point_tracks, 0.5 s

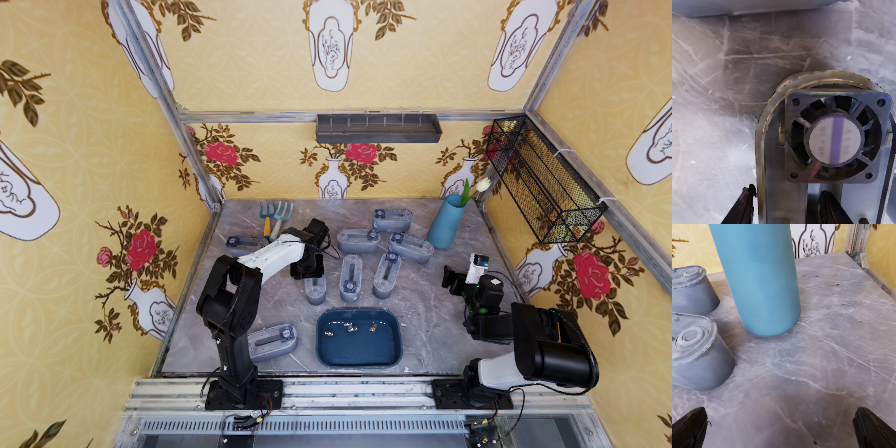R 409 154 917, 7 -48 88, 99 16 1, 92. L -89 169 930, 0 51 86, 100 -8 5, 40. Camera 886, -1 -64 -76
0: (473.9, 296.8, 0.812)
1: (444.0, 268.3, 0.916)
2: (477.5, 273.8, 0.917)
10: (305.9, 260.7, 0.827)
11: (318.3, 274.0, 0.932)
12: (300.1, 275.7, 0.929)

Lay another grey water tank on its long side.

0: (473.9, 296.8, 0.812)
1: (444.0, 268.2, 0.916)
2: (477.5, 273.8, 0.917)
10: (306.3, 265.4, 0.843)
11: (312.2, 279.1, 0.946)
12: (306.2, 279.5, 0.945)
